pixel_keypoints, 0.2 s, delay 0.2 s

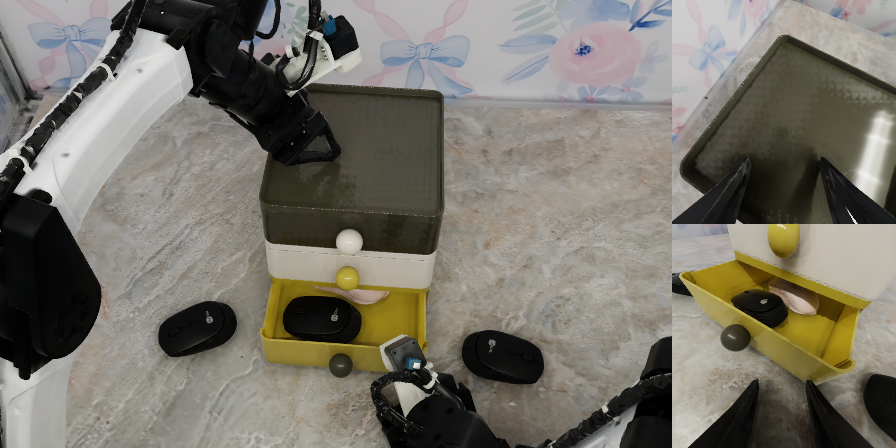R 75 194 803, -35 -32 88, 88 -43 20, 49. L -22 -107 784, 58 27 77, 43 70 -57, 70. Camera 778, -1 -61 -79

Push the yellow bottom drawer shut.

R610755546535695536579656537 L410299508497405505463330509
